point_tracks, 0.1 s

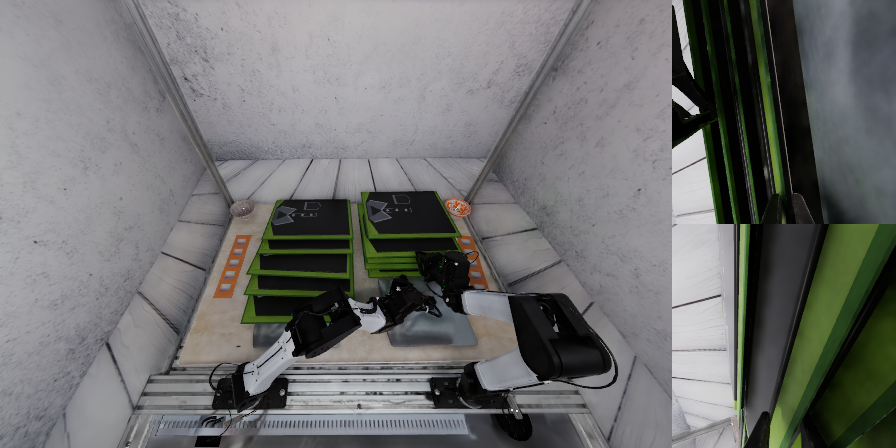R 309 120 840, -24 -36 90, 19 89 41, 21. L 247 201 833, 37 -42 83, -11 87 48, 5. Camera 801, -1 -66 -75
0: (440.2, 274.2, 0.732)
1: (418.7, 251.5, 0.832)
2: (419.2, 260.8, 0.848)
10: (398.1, 301.4, 0.733)
11: (402.0, 281.0, 0.838)
12: (403.7, 276.0, 0.827)

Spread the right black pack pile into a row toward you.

0: (440.3, 274.3, 0.732)
1: (419.2, 251.5, 0.832)
2: (419.6, 261.0, 0.849)
10: (397.5, 300.8, 0.733)
11: (401.7, 280.1, 0.837)
12: (403.1, 276.0, 0.828)
